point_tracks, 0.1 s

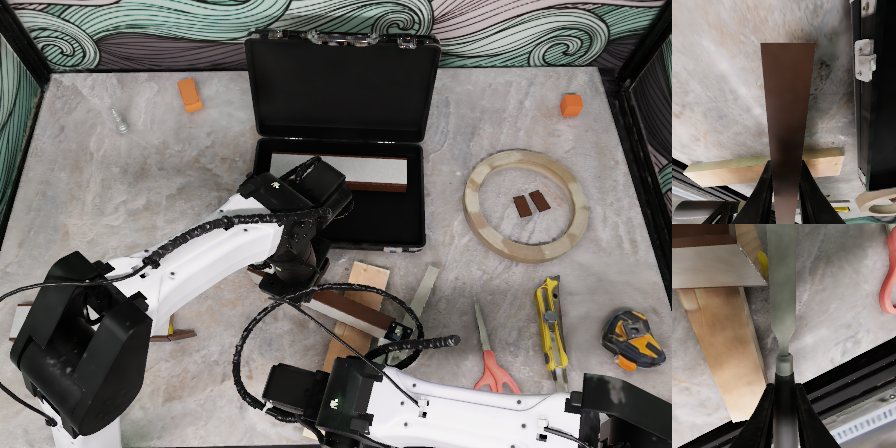R 49 253 752, 15 28 95, 90 37 -25, 20. L -46 97 818, 10 48 87, 44 -81 39, 22. Camera 840, 0 -45 -89
0: (362.2, 410.5, 0.638)
1: (358.2, 400.5, 0.757)
2: (384.4, 413.5, 0.747)
10: (291.6, 254.0, 0.714)
11: (311.8, 276.8, 0.826)
12: (298.9, 300.6, 0.810)

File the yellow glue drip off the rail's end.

0: (347.9, 414.8, 0.643)
1: (351.2, 407.5, 0.759)
2: (364.3, 414.0, 0.754)
10: (291.6, 254.8, 0.716)
11: (307.4, 283.5, 0.825)
12: (301.2, 294.8, 0.817)
